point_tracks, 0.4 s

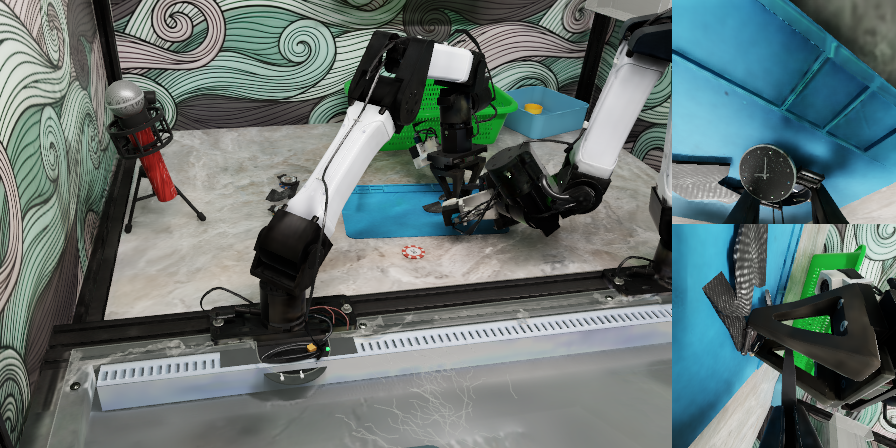R 272 -66 1101, -20 -24 95, -27 -92 -29, 8. L 236 -57 1157, 12 93 36, 78 -31 54, 36. Camera 557, 2 -86 -51
0: (517.7, 201.2, 0.987)
1: (487.2, 195.2, 1.106)
2: (484.1, 180.5, 1.097)
10: (456.3, 132.8, 1.114)
11: (468.9, 190.3, 1.172)
12: (449.3, 198.5, 1.142)

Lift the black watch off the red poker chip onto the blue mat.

0: (537.3, 200.3, 0.965)
1: (503.9, 191.8, 1.082)
2: (501.7, 181.3, 1.077)
10: (456.6, 140.9, 1.122)
11: (467.4, 198.3, 1.178)
12: (449.5, 205.6, 1.150)
